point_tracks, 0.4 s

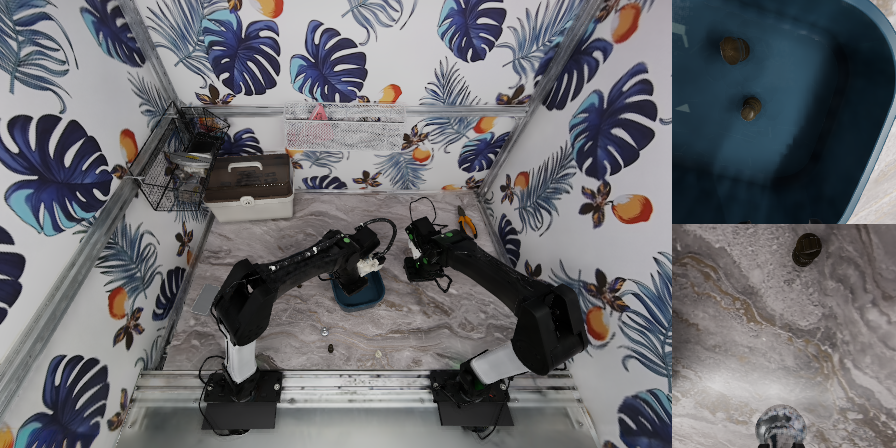R 244 160 856, -3 46 89, 100 -7 6, 11. L 48 187 838, 15 56 82, 49 67 -55, 28. Camera 887, 0 -62 -78
0: (428.4, 263.2, 0.750)
1: (410.8, 276.6, 0.855)
2: (420.7, 275.8, 0.857)
10: (347.1, 269.5, 0.741)
11: (356.1, 293.0, 0.825)
12: (347.8, 280.3, 0.852)

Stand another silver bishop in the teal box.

0: (391.2, 248.8, 0.772)
1: (379.3, 264.0, 0.878)
2: (387.5, 262.8, 0.880)
10: (318.9, 302.7, 0.695)
11: (332.4, 321.9, 0.783)
12: (323.2, 308.3, 0.808)
